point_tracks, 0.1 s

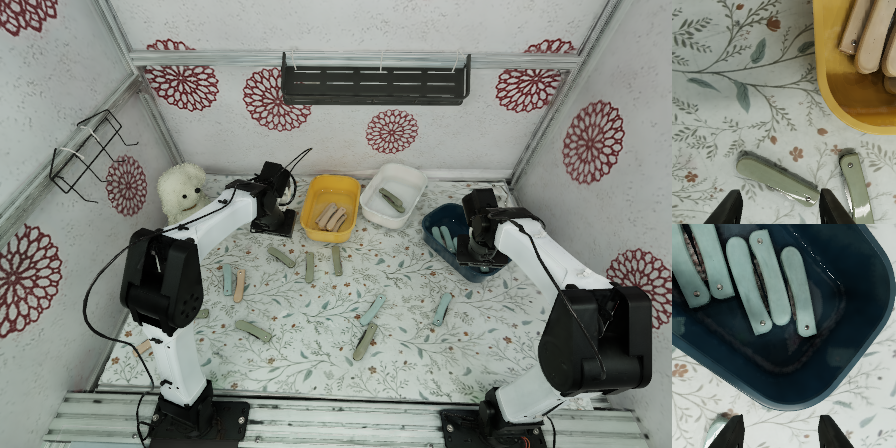R 351 87 797, 29 36 89, 95 2 -32, 46. L -149 13 877, 7 28 96, 98 16 -12, 46. Camera 792, -1 -63 -77
0: (483.4, 244.3, 0.691)
1: (463.6, 258.3, 0.808)
2: (492.7, 259.9, 0.786)
10: (269.5, 215.2, 0.762)
11: (293.0, 230.9, 0.873)
12: (269.8, 226.9, 0.881)

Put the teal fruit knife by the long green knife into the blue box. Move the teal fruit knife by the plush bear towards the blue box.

0: (476.2, 256.6, 0.683)
1: (455.0, 267.1, 0.801)
2: (483.6, 272.2, 0.780)
10: (255.6, 225.0, 0.763)
11: (279.1, 238.9, 0.876)
12: (255.2, 237.2, 0.879)
